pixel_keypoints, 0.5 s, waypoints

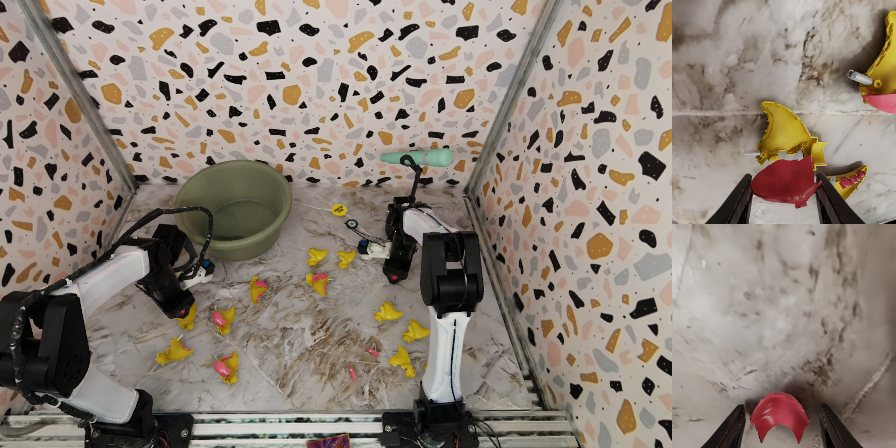R 169 139 1018, -3 66 75, 32 -70 64, 53. L -390 206 876, -8 63 77, 75 55 -37, 44. Camera 876, 3 -65 -76

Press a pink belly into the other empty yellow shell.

R566534500556590497561556502 L330592509346633515341625497
